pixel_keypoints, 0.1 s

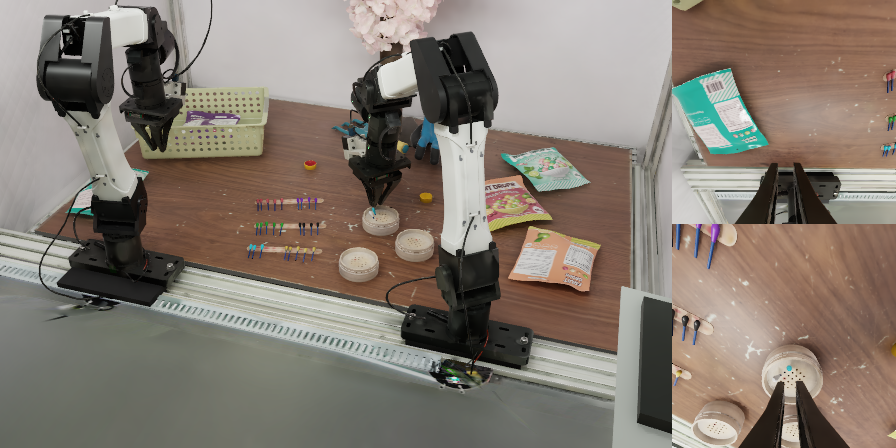R 77 -48 1453, -5 78 63, 86 -29 42, 14. L -345 -154 1463, 2 81 59, 95 17 -26, 15. Camera 828, 0 -83 -56

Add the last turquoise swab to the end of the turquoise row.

R544380500530460501546451503 L313297500332383499314379501
